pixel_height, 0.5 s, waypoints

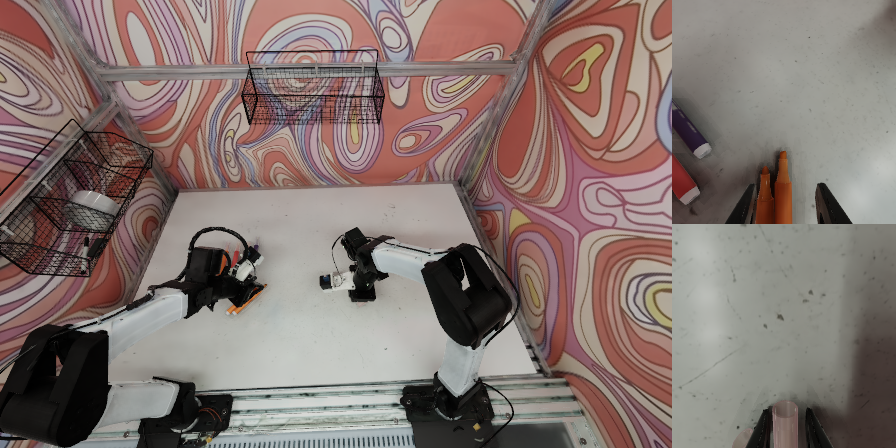R 48 778 361, -21 98 -1, -5 0 100, 23. L -237 736 379, 44 76 48, 76 -2 -65, 35. Camera 792, -1 78 63, 100 1 0

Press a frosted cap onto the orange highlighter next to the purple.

R357296015500499499499 L255283057501500500501
